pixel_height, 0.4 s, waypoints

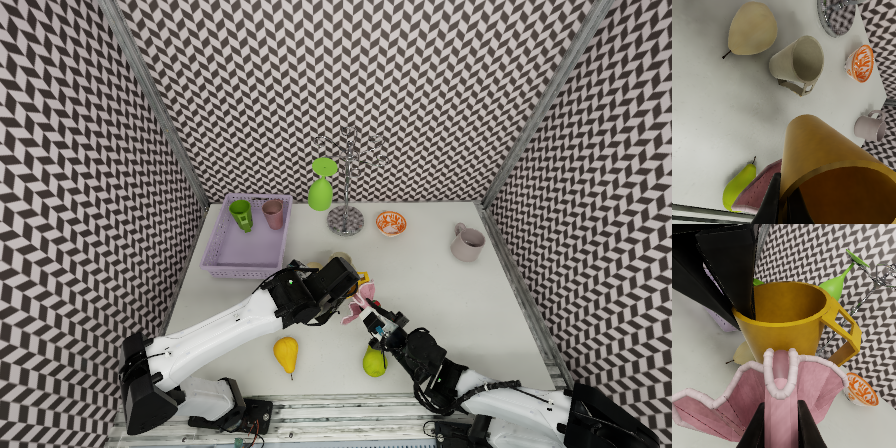R 87 690 300, -57 13 81, 69 -47 55, 18. L 6 665 322, 25 83 50, 61 -54 58, 5. Camera 879, 1 77 63, 100 -1 0

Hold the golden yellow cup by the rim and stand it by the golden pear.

R369303164501502500482 L341302215491512495495
